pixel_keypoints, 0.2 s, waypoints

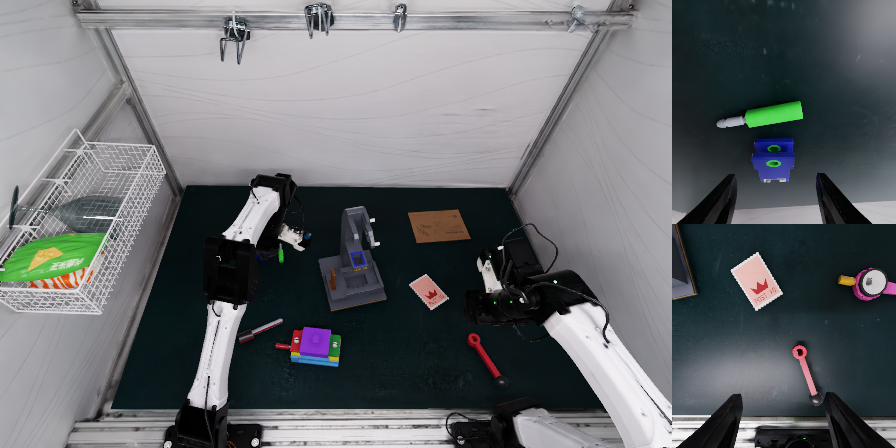R 315 187 755, -2 34 94, 100 -1 2, 64. L -201 68 1019, -27 61 74, -9 75 -65, 65. Camera 877, 1 -64 -77

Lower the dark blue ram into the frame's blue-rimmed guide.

R672619500625630500666629500 L437498505428554507435515509
